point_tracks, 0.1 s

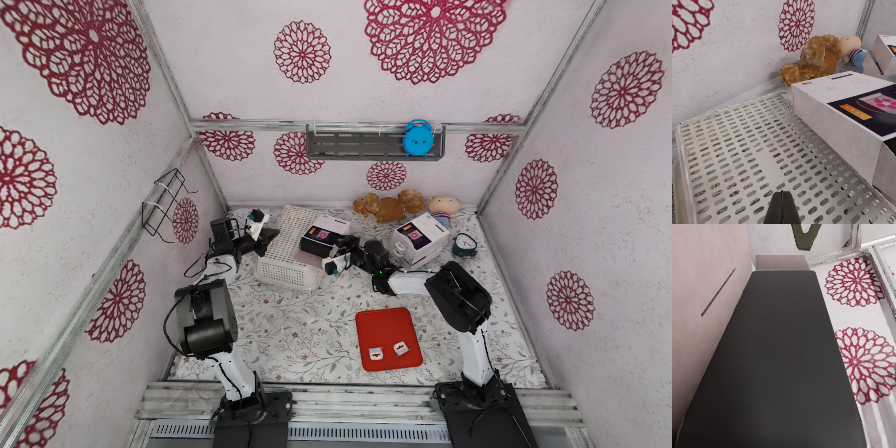R -13 67 953, -78 -38 49, 6 -83 -55, 50. L -206 29 944, 70 -31 65, 69 53 -49, 0. Camera 937, 0 -65 -76
0: (361.2, 259.1, 0.894)
1: (331.7, 251.5, 0.972)
2: (332.8, 235.4, 0.934)
10: (243.4, 245.4, 0.866)
11: (277.3, 234.3, 0.939)
12: (273.8, 231.1, 0.949)

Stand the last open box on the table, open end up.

0: (365.6, 261.6, 0.865)
1: (336.2, 250.1, 0.944)
2: (339.7, 234.6, 0.912)
10: (237.0, 253.2, 0.834)
11: (270.2, 238.4, 0.914)
12: (266.1, 235.4, 0.922)
